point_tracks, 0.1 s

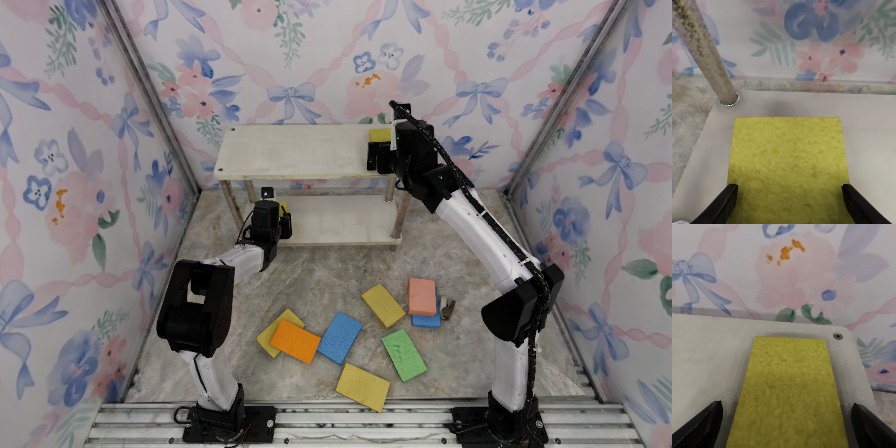R 134 -189 798, -13 -51 85, 99 -10 9, 91. L -184 -18 976, -6 -36 93, 100 -5 4, 64. Camera 872, 0 -63 -78
0: (405.7, 164.3, 0.696)
1: (368.4, 148.7, 0.793)
2: (412.4, 145.1, 0.803)
10: (269.4, 233.4, 0.864)
11: (288.7, 217.3, 0.977)
12: (260.7, 218.6, 0.974)

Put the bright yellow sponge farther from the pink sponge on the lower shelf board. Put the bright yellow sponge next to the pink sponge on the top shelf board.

0: (412.8, 163.7, 0.656)
1: (373.6, 141.2, 0.746)
2: (420.6, 137.6, 0.754)
10: (267.3, 225.0, 0.904)
11: (284.3, 212.0, 1.019)
12: (262.2, 212.3, 1.016)
